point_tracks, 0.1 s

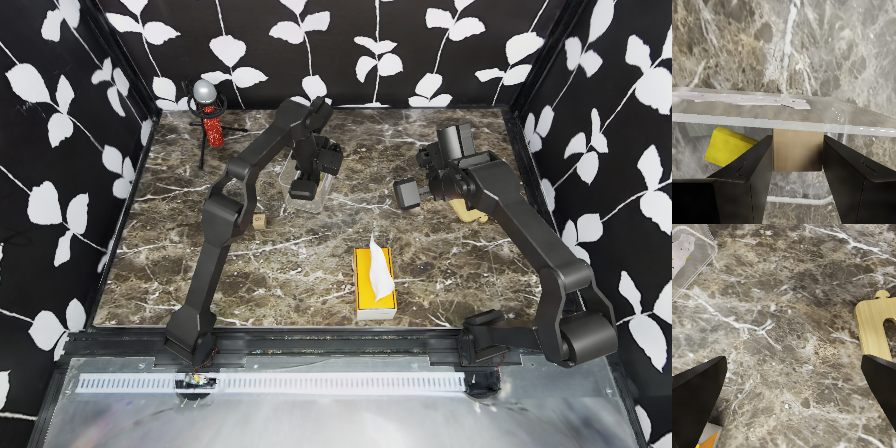R 200 -84 821, -16 -7 98, 95 -27 14, 86. L -54 -106 976, 15 51 85, -22 86 -47, 24. Camera 859, -1 -49 -87
0: (450.9, 184.6, 0.703)
1: (403.6, 192.4, 0.813)
2: (447.2, 180.3, 0.828)
10: (305.7, 153.8, 0.873)
11: (313.5, 190.7, 0.965)
12: (317.5, 177.3, 0.986)

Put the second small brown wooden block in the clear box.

0: (450.8, 184.7, 0.703)
1: (403.6, 192.4, 0.814)
2: (447.2, 180.4, 0.828)
10: (305.5, 153.4, 0.873)
11: (312.4, 193.8, 0.959)
12: (318.3, 174.1, 0.990)
